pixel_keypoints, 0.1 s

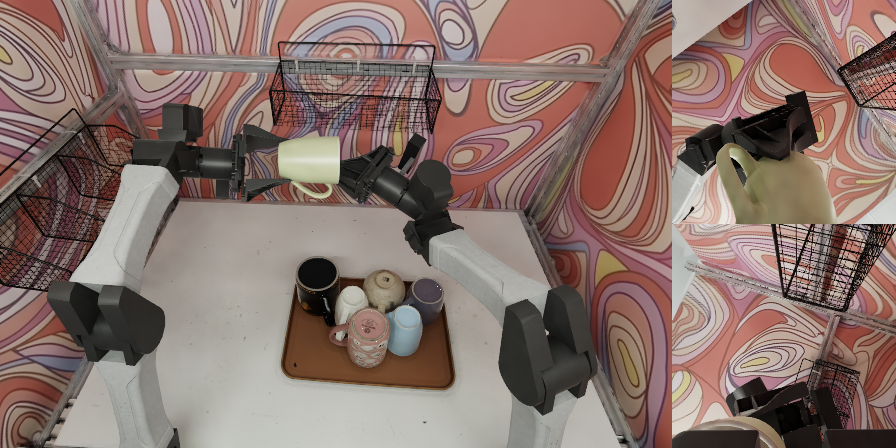R -16 -102 663, -81 -56 18, -7 40 92, 6. L -91 -111 627, 96 3 27, -1 -99 13, 66. Camera 790, -1 -69 -72

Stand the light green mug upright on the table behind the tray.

R544471499492414502491422494 L378400501449370502449446500
